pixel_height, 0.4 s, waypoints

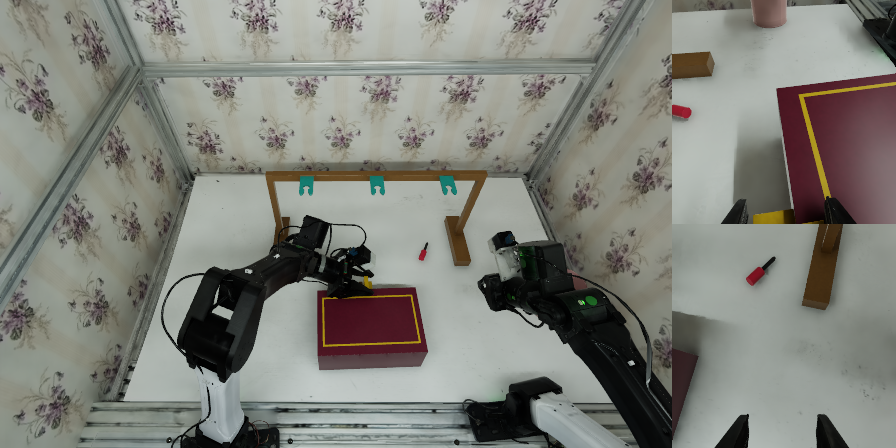R 335 711 386, -13 78 61, 98 0 20, 38. L 73 779 424, 88 46 -8, -9 1 -100, 42. Camera 891, 0 79 61, 100 0 0

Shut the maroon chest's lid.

R482277171495509501499 L366286103497499503528
